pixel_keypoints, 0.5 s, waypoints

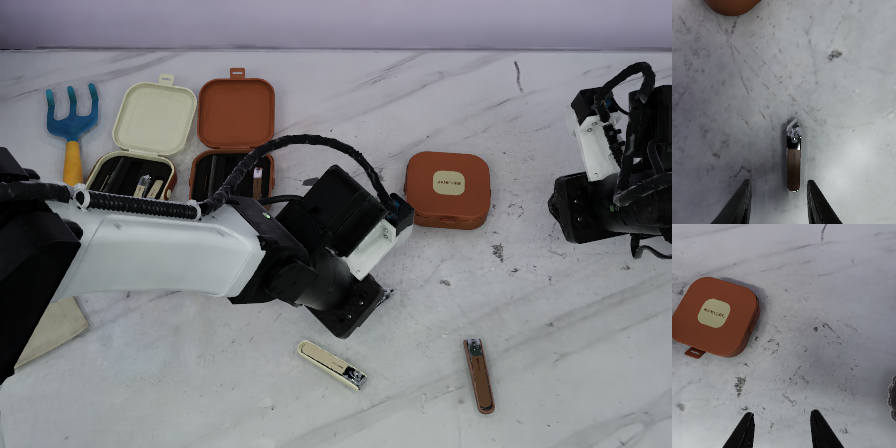R 266 -24 782, -15 -3 99, 97 -19 14, 38. L 20 81 798, 34 25 91, 68 61 -42, 38. Camera 724, -1 -59 -80

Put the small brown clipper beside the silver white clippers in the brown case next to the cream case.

R797467500710475500762460500 L485567487551616482514563488
